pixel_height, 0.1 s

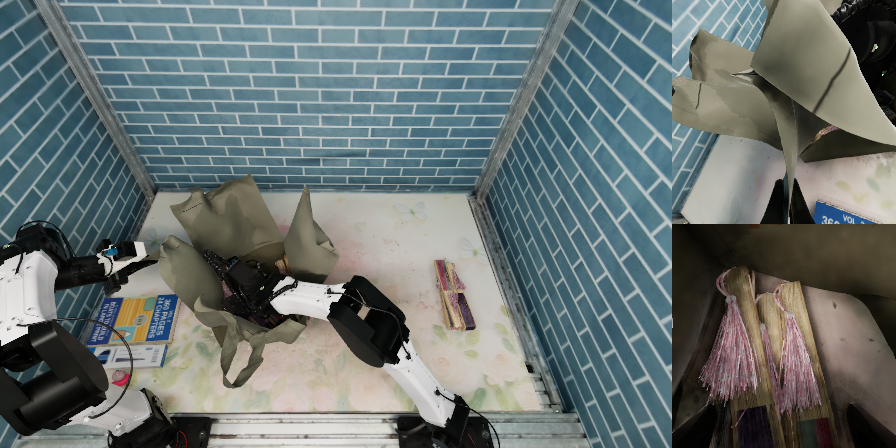R -230 855 449, -41 81 42, 77 6 63, 90. L -395 638 425, 68 50 54, 34 44 -83, 5. Camera 880, 1 77 64, 100 -1 0

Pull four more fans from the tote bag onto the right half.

R250297047502499500501 L152262240497501499498
